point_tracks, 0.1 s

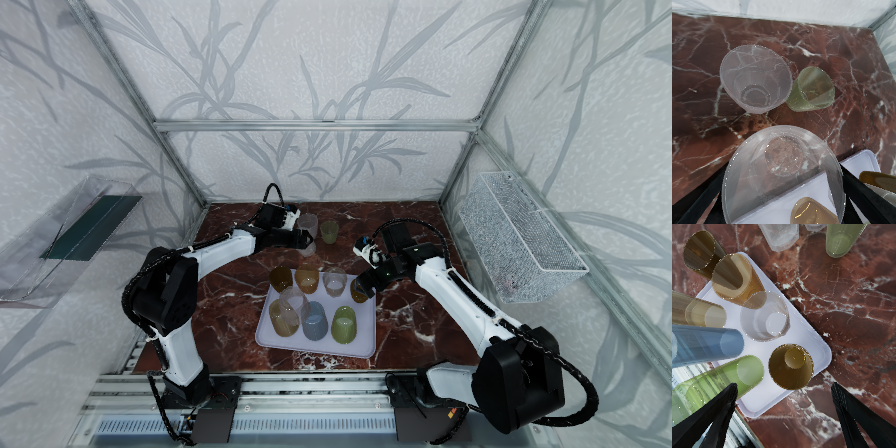R 95 167 704, -46 40 79, 70 -39 60, 94. L -129 56 851, 46 11 88, 88 4 -47, 83. Camera 799, 0 -64 -77
0: (392.9, 269.1, 0.608)
1: (355.1, 289.0, 0.669)
2: (378.1, 269.0, 0.738)
10: (278.9, 237.2, 0.745)
11: (312.6, 240.1, 0.827)
12: (290.1, 238.2, 0.875)

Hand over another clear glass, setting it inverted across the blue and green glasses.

0: (394.0, 262.0, 0.607)
1: (349.1, 277.0, 0.650)
2: (372.4, 264.9, 0.731)
10: (274.6, 234.1, 0.715)
11: (311.6, 232.6, 0.784)
12: (293.7, 234.7, 0.838)
